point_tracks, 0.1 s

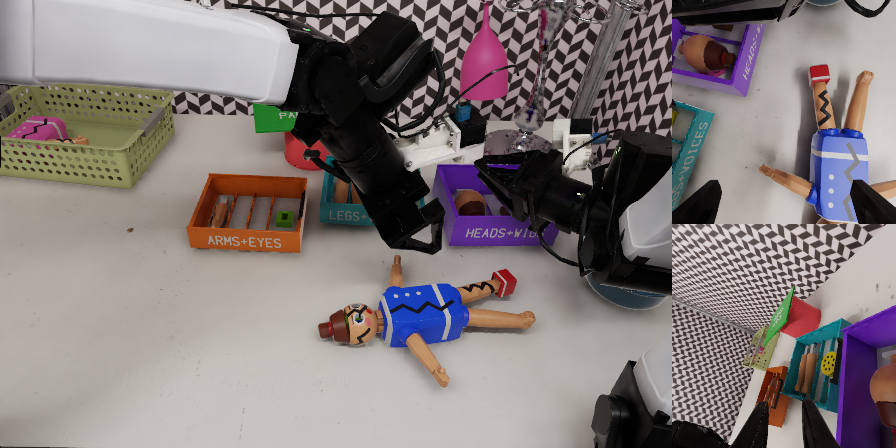R 201 -72 636, -68 -42 60, 38 49 78, 24. L 94 -6 559, 52 54 66, 26 64 -72, 85. Camera 480, 3 -76 -65
0: (574.7, 205.6, 0.564)
1: (484.2, 159.7, 0.619)
2: (488.8, 179.2, 0.653)
10: (366.8, 154.0, 0.480)
11: (434.0, 249.3, 0.522)
12: (399.8, 192.4, 0.597)

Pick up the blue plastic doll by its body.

0: (573.2, 209.3, 0.563)
1: (483.0, 162.9, 0.618)
2: (487.7, 182.5, 0.653)
10: (370.0, 195.7, 0.458)
11: (431.5, 300.9, 0.497)
12: (399.4, 231.5, 0.577)
